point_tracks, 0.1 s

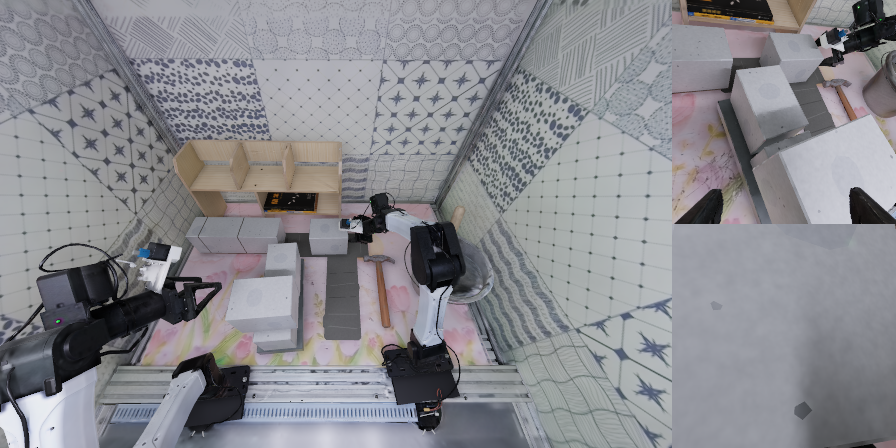R 59 40 898, -64 26 72, -1 -94 34, 53. L -293 136 491, 49 -16 86, 87 4 -49, 70. Camera 804, 0 -63 -78
0: (372.7, 226.2, 0.811)
1: (350.7, 242.3, 0.885)
2: (350.2, 225.4, 0.910)
10: (137.1, 311.6, 0.388)
11: (217.2, 288.4, 0.469)
12: (194.0, 281.2, 0.513)

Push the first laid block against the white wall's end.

0: (364.7, 228.3, 0.817)
1: (342.5, 245.4, 0.882)
2: (341.6, 228.6, 0.911)
10: (137.1, 311.6, 0.388)
11: (217.2, 288.5, 0.469)
12: (194.0, 281.2, 0.513)
